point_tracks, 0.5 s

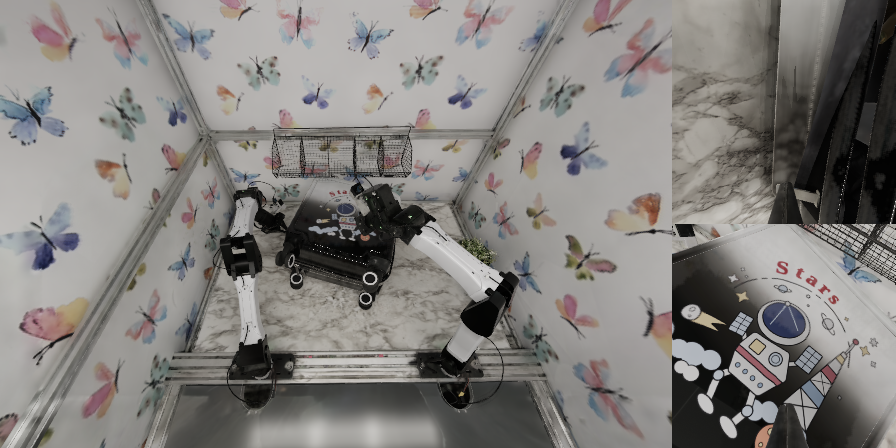R 88 -26 773, -28 -12 95, 83 -52 18, 0. L -212 29 986, 59 46 66, 80 -23 -56, 0. Camera 897, 0 -63 -78
0: (379.0, 220.0, 0.658)
1: (360.0, 217.8, 0.771)
2: (364.9, 214.7, 0.774)
10: (263.6, 217.3, 0.907)
11: (287.8, 230.3, 0.980)
12: (284.6, 231.3, 0.991)

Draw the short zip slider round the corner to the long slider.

0: (387.6, 217.5, 0.710)
1: (368.5, 223.4, 0.821)
2: (373.1, 221.1, 0.827)
10: (263.9, 217.8, 0.911)
11: (288.5, 230.5, 0.982)
12: (285.5, 231.5, 0.993)
